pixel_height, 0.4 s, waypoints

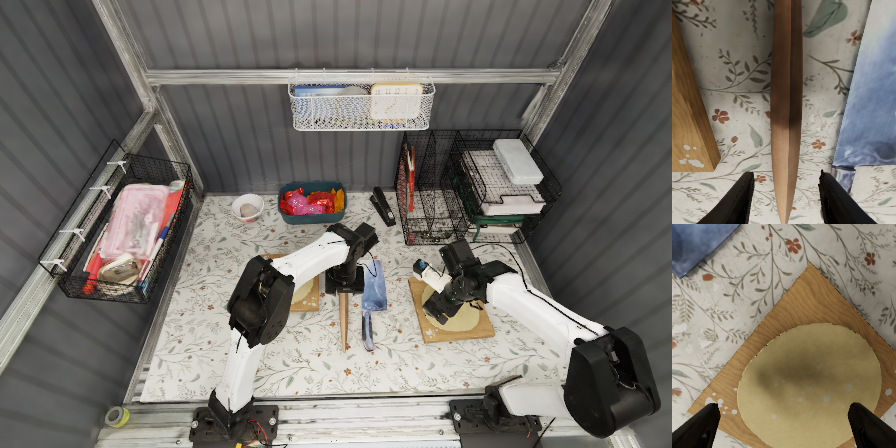R 276 797 386, -10 96 27, 68 -13 72, 88. L 18 820 422, 0 100 -1, 100 0 0, 46. Camera 882, -1 77 63, 100 1 0

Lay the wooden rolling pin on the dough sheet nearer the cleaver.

R440300084500500500500 L344295048500501500499
